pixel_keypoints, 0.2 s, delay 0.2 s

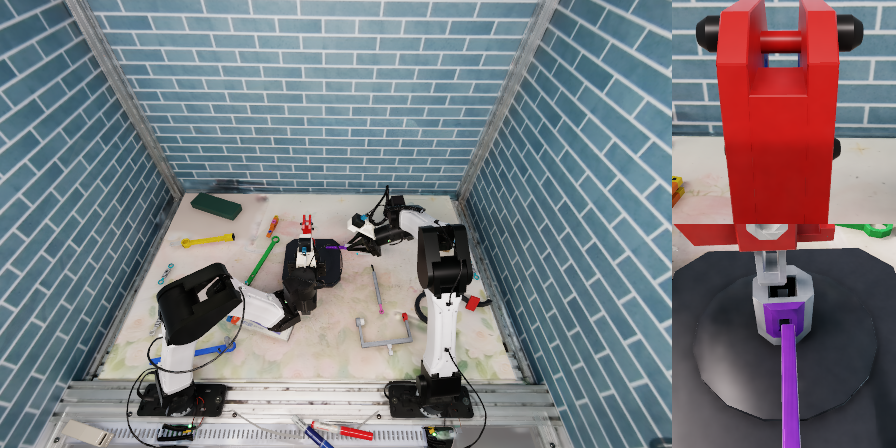R 46 71 953, -88 32 36, -1 -75 66, 12. L -80 59 864, -2 -76 65, 100 -1 2, 22. Camera 861, 1 -65 -76

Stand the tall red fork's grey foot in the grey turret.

R549516500515537504514529496 L473583507478528505467528505
